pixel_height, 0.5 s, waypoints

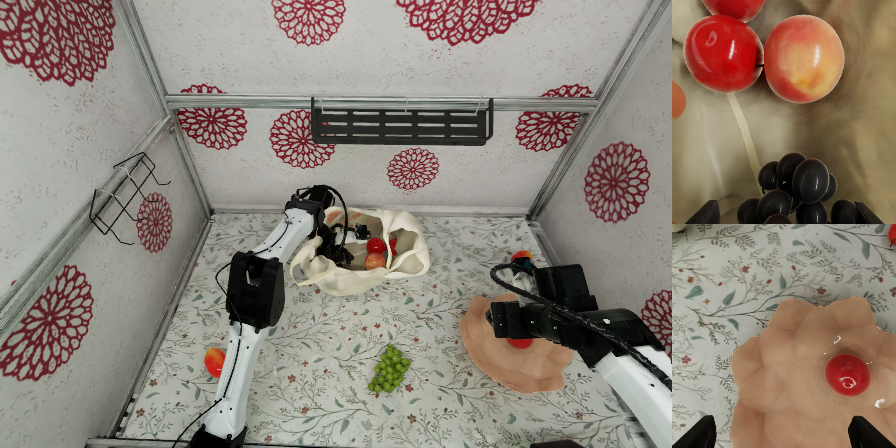R 358 631 344, -3 83 56, 100 0 5, 76. L 8 746 610, 47 87 15, 2 16 -99, 72. Camera 818, -1 71 70, 100 1 0

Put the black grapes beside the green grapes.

R510315187500500500501 L341250081504499499459
